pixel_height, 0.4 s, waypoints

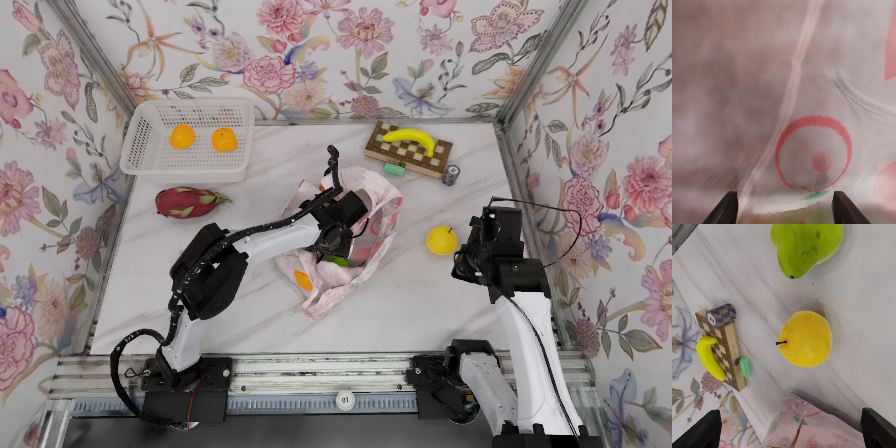R 284 752 332, 7 81 58, -30 57 -77, 84. L -20 895 397, 4 97 25, 98 1 -18, 59. Camera 931, -1 89 46, 100 1 0

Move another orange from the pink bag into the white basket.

R469245180500500500501 L329249006500502501501
